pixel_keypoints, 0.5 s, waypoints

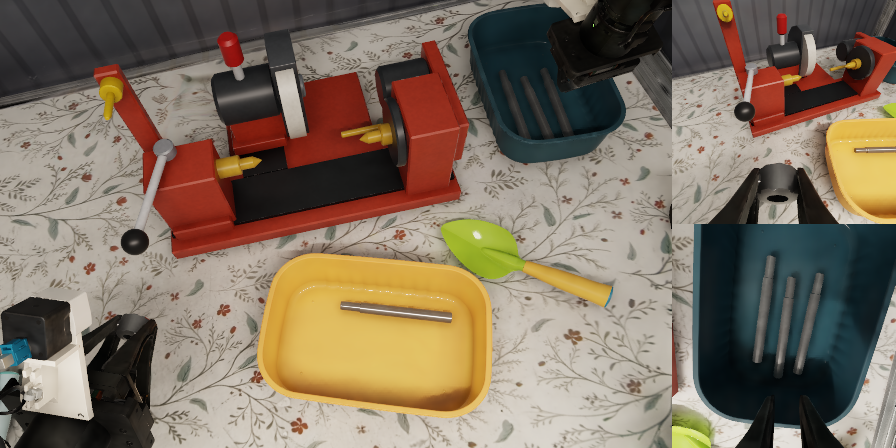R 291 -177 650, 4 26 96, 95 -29 4, 21. L -180 96 464, 18 -63 75, 98 11 -14, 28. Camera 625, -8 -47 -88

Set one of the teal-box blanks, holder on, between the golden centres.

R788163546726265539762256535 L216859500315667502278660498
